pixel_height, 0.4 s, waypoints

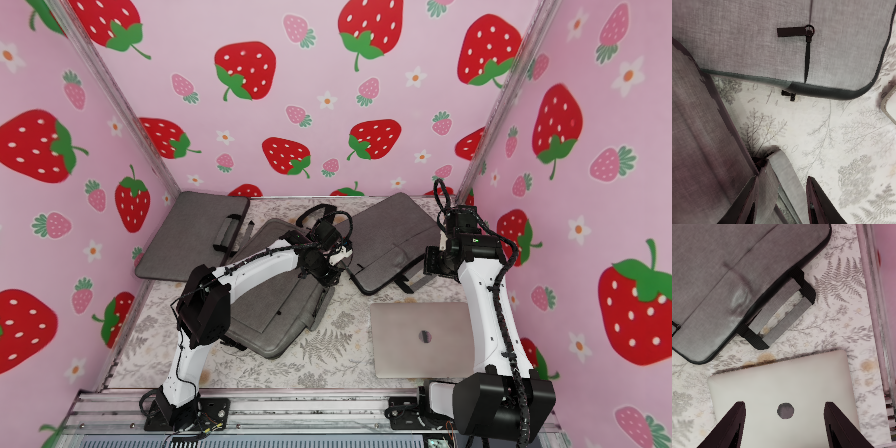R 260 664 391, 8 92 39, 98 0 -20, 59. L -28 807 438, 33 94 12, 64 -13 -75, 35. Camera 879, -2 78 63, 100 2 0

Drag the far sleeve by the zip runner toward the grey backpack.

R440267214499499500501 L338270077517508499501
